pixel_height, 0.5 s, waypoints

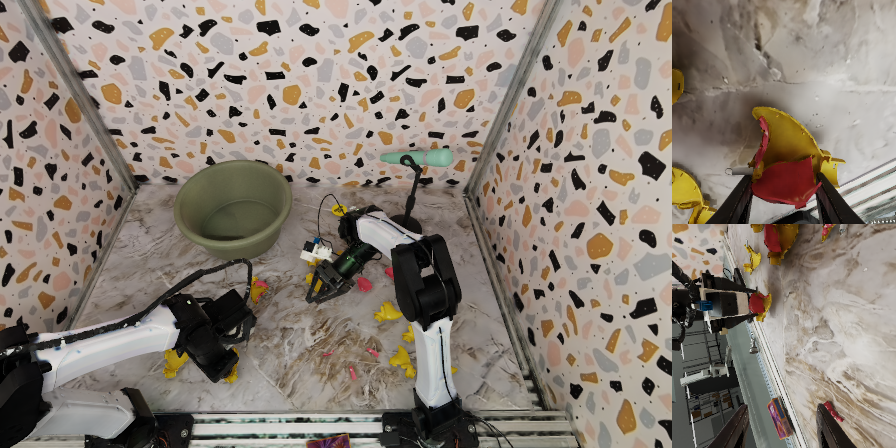R -24 757 416, -67 54 -51, 38 84 39, 48. L -238 830 279, 1 100 0, 77 -1 -63, 44. Camera 876, 2 76 65, 100 -3 0

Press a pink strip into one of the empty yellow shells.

R316298119500500500501 L220367038498500502515
